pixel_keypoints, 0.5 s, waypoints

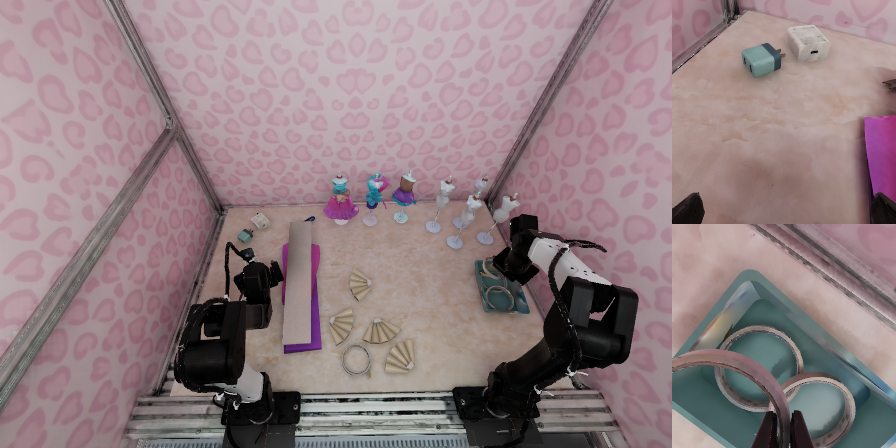R 539 159 873, 29 48 83, 55 62 -56, 7. L -257 149 933, -27 -34 90, 93 -34 15, 93. Camera 878, -2 -64 -77

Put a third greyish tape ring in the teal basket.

R682565524671582518675588524 L424596500440557500407576500
